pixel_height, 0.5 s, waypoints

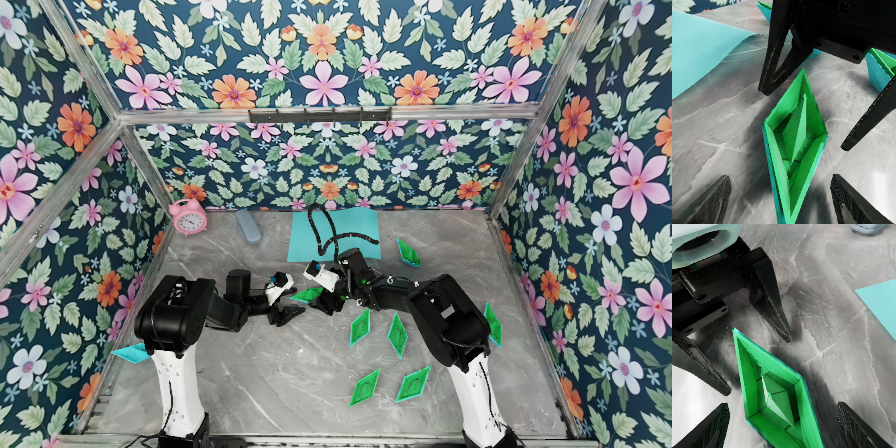R -81 868 479, -75 62 24, 34 5 94, 74. L -142 893 471, 86 40 33, 39 -8 -92, 73. Camera 910, -2 76 65, 100 3 0

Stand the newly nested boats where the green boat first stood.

R312286058495503474501 L281291091511479498501
